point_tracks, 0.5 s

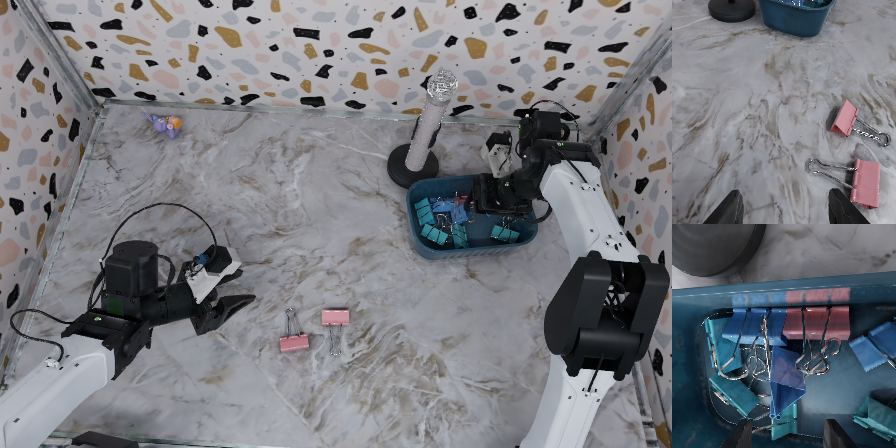R 273 -34 913, -28 22 93, 96 7 27, 39. L -157 104 791, 76 -12 64, 49 74 -45, 50. Camera 873, 2 -46 -89
0: (518.8, 187.5, 0.801)
1: (464.9, 204.6, 0.905)
2: (492.0, 207.3, 0.921)
10: (170.1, 303.5, 0.715)
11: (250.1, 304.3, 0.775)
12: (233.0, 270.3, 0.807)

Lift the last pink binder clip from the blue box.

0: (519.2, 187.5, 0.801)
1: (465.0, 204.6, 0.904)
2: (492.7, 207.3, 0.921)
10: (170.2, 301.5, 0.718)
11: (249.9, 302.8, 0.778)
12: (232.5, 269.9, 0.812)
